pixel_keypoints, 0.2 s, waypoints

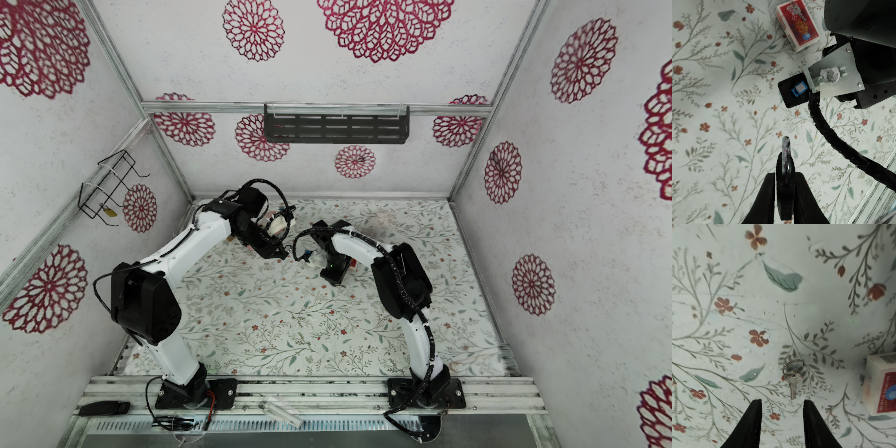R 1 185 931, 1 65 76, 44 -68 58, 30. L -166 87 836, 47 49 74, 64 39 -66, 12. Camera 878, 1 -65 -76

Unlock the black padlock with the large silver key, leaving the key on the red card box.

R500553500498589503502576497 L417516495447548494443543485
